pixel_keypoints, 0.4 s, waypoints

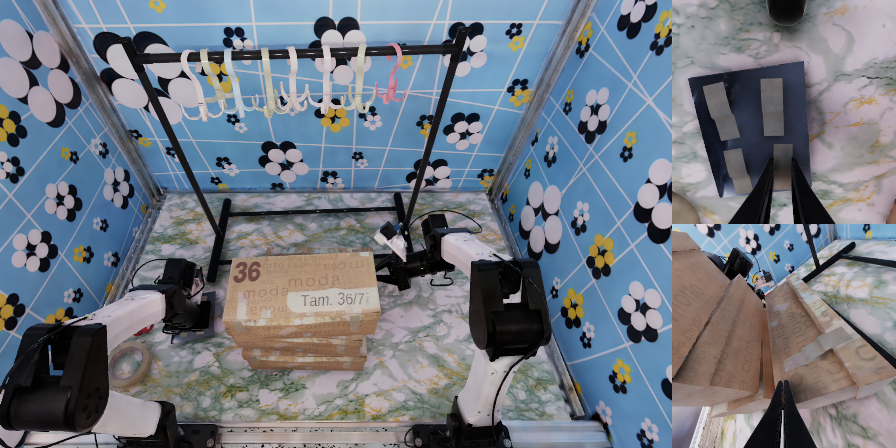R 87 124 857, -91 27 31, 21 -33 92, 0. L -345 251 905, 0 43 90, 100 -5 3, 17. Camera 879, -1 -64 -77

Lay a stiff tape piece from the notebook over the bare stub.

R584560507536582512537576511 L343587453374614449362616453
